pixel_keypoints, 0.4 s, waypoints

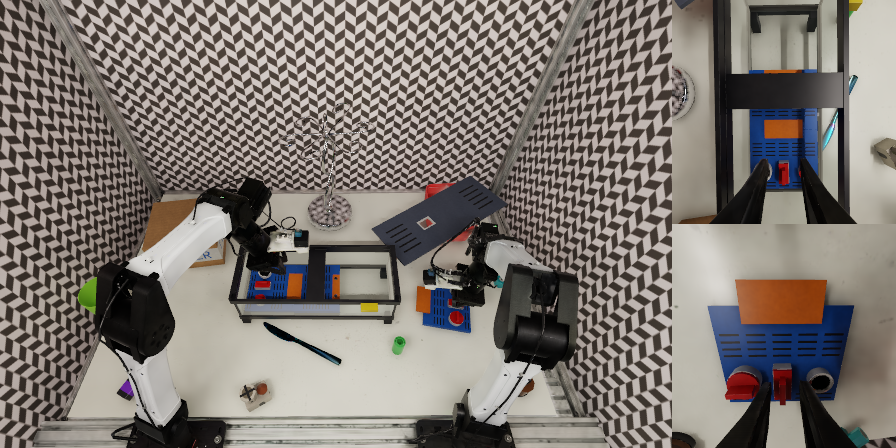R 316 196 930, -13 59 79, 18 -77 61, 30. L -131 99 857, 43 57 70, -1 78 -62, 30. Camera 889, -1 -63 -78

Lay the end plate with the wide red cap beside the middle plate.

R635588521616630522615609516 L417521500445576497448546503
